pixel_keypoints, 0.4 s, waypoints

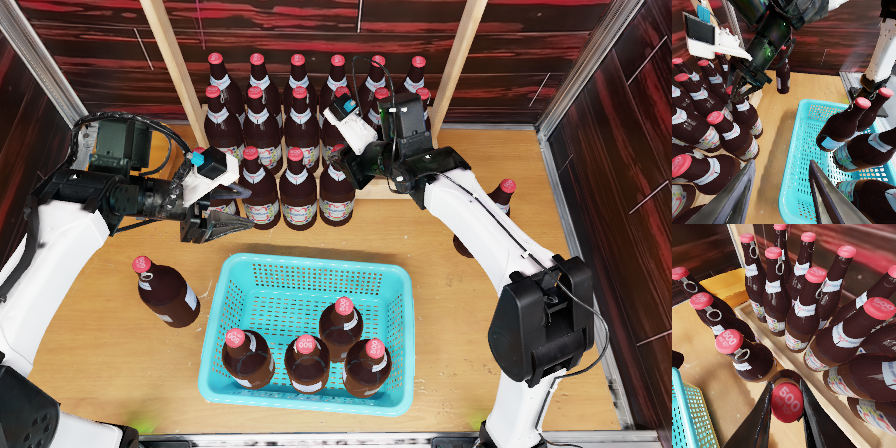R 6 -128 810, -62 -19 76, 66 -65 37, 29. L -143 -24 682, 86 9 50, 18 86 -47, 55. Camera 867, 3 -48 -88

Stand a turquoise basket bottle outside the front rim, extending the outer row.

R549412501501410509507399496 L326464499410512498406446501
